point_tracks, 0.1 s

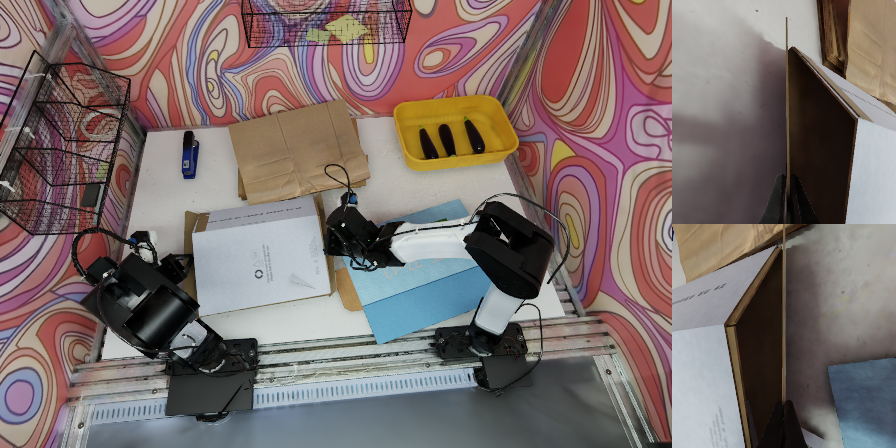R -13 39 964, -46 -5 88, 88 8 47, 2. L -365 87 947, 32 -37 87, 76 -44 -47, 2. Camera 918, 0 -50 -87
0: (355.1, 243.8, 0.858)
1: (326.9, 239.1, 0.959)
2: (334.7, 239.7, 0.969)
10: (152.1, 284.0, 0.843)
11: (190.6, 257.4, 0.942)
12: (185.5, 261.0, 0.952)

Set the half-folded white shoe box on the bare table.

0: (353.3, 247.7, 0.872)
1: (326.5, 243.3, 0.974)
2: (333.7, 243.6, 0.984)
10: (156.0, 286.6, 0.847)
11: (191.4, 263.3, 0.954)
12: (185.8, 266.5, 0.961)
